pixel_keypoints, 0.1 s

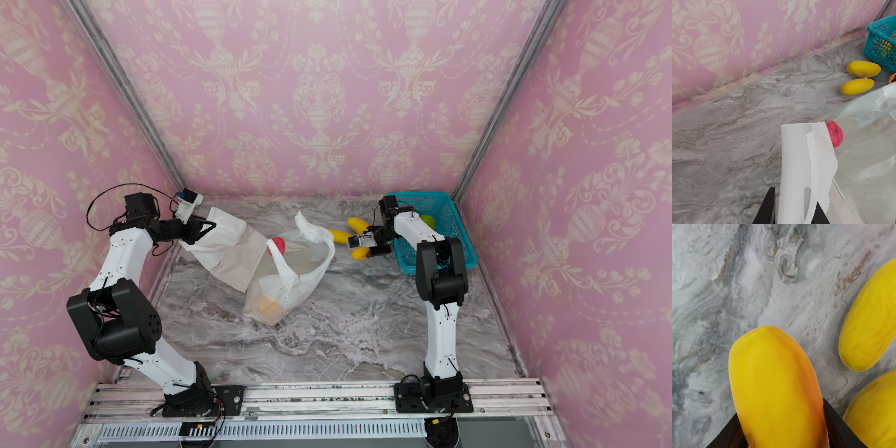R 108 92 996, -44 47 77, -24 -88 41, 47. L -386 0 853, 56 -14 82, 79 39 -47, 17. Camera 880, 0 -63 -77

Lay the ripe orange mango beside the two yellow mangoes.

R547512501530541508524520498 L335509500378503502373498497
